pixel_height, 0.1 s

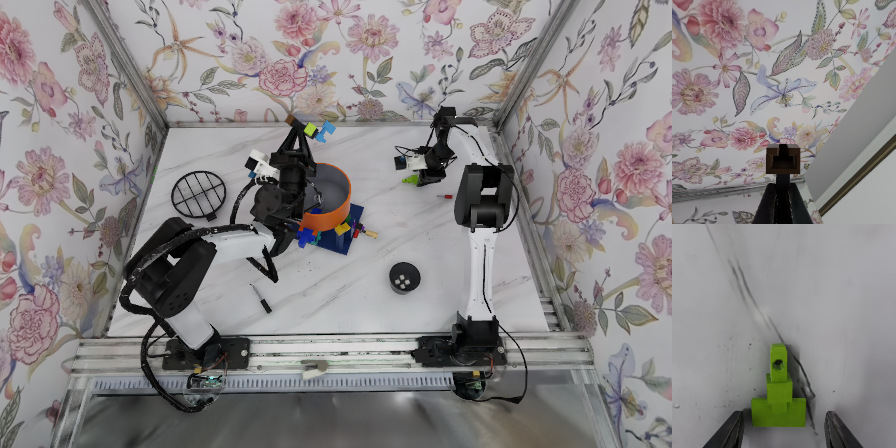R 259 882 678, -26 96 11, -12 -15 98, 50. L -81 566 555, 8 -40 91, -35 -87 -35, 8. Camera 903, 0 87 50, 100 0 0

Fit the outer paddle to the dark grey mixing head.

R418178019499500499501 L297132337500500500492
